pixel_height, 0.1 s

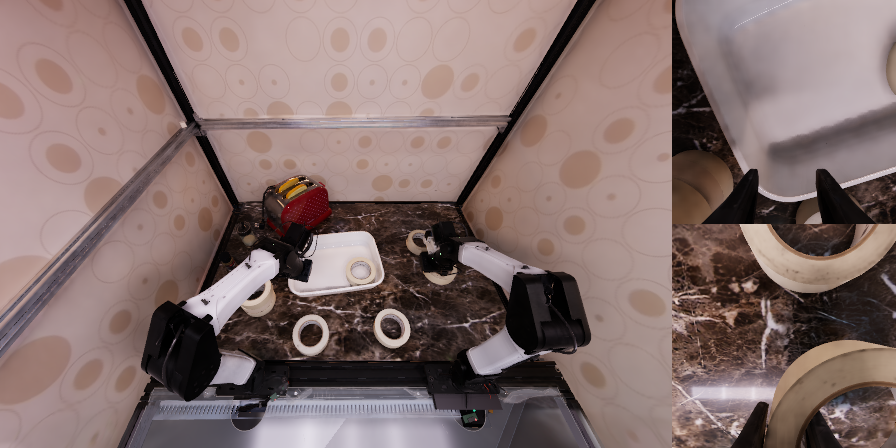R 349 735 401, 0 96 28, 100 0 1, 23. L -120 673 345, 8 96 28, 97 -1 -22, 45. Camera 797, 0 77 64, 100 0 0

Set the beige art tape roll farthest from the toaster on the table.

R431264064506503500484 L321265121505520500499
